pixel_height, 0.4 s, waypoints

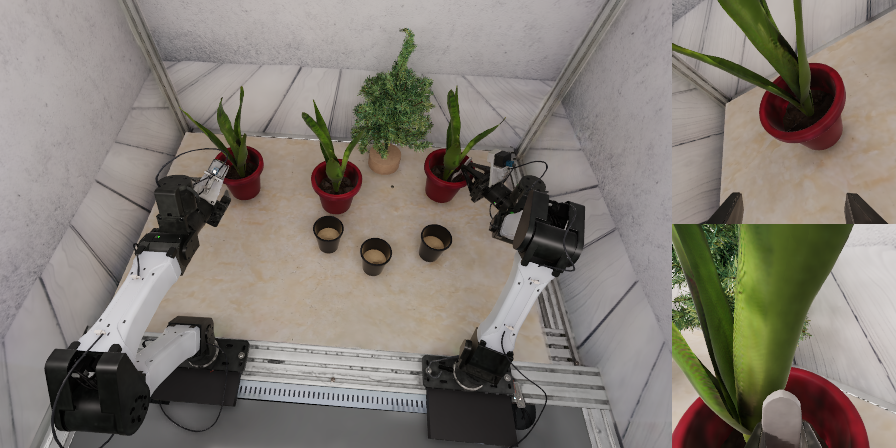R 376 730 666, -55 0 84, 83 3 55, 18. L -282 654 523, 3 42 91, 86 46 -24, 54. Camera 881, 1 84 55, 100 -1 0

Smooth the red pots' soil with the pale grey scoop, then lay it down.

R464171155501500499486 L213189227500500500499
